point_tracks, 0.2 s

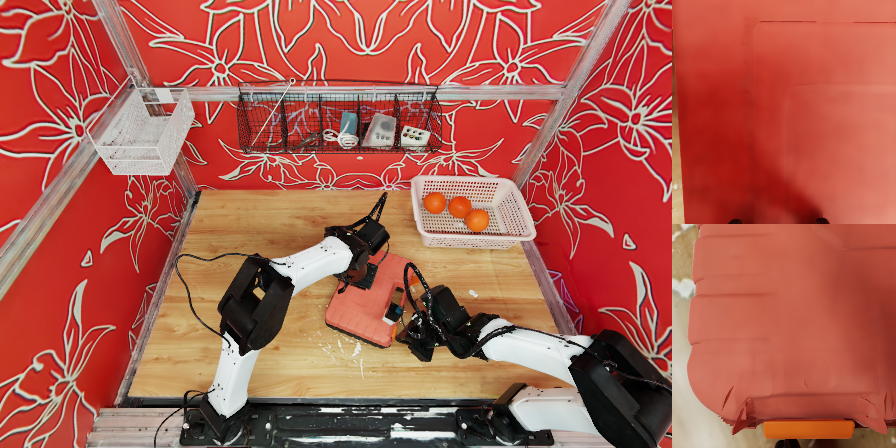R 165 293 853, -55 36 76, 40 -68 61, 0. L 58 153 922, 10 41 91, 92 30 -24, 29. Camera 876, 0 -64 -77
0: (437.3, 333.7, 0.763)
1: (399.7, 342.5, 0.847)
2: (401.9, 335.5, 0.859)
10: (354.7, 266.9, 0.813)
11: (365.3, 282.7, 0.916)
12: (348.7, 276.8, 0.927)

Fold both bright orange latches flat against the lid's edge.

0: (449.1, 324.1, 0.765)
1: (408.8, 331.7, 0.849)
2: (410.8, 324.8, 0.861)
10: (355.4, 272.1, 0.829)
11: (365.2, 289.0, 0.929)
12: (349.0, 283.1, 0.941)
